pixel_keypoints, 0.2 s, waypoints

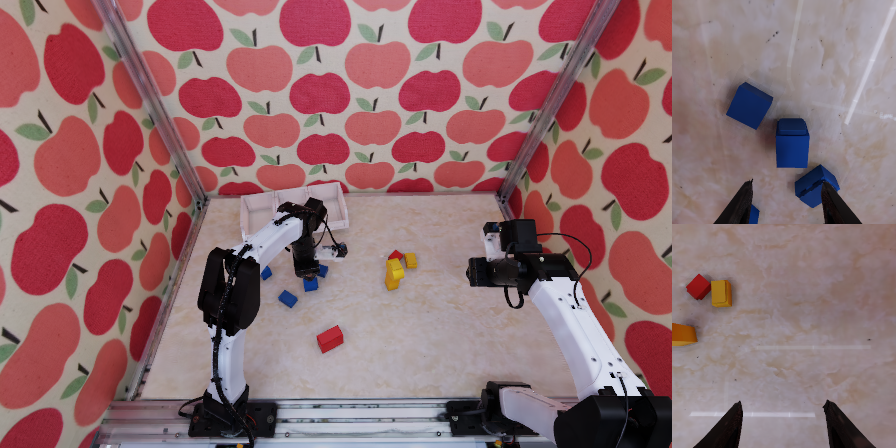R 365 124 794, 2 19 98, 100 0 -2, 59. L -79 136 929, 6 63 77, 17 76 -63, 49. Camera 883, -2 -64 -77

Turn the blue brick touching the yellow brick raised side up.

R669571500627573500661574500 L468535499475584500472559495
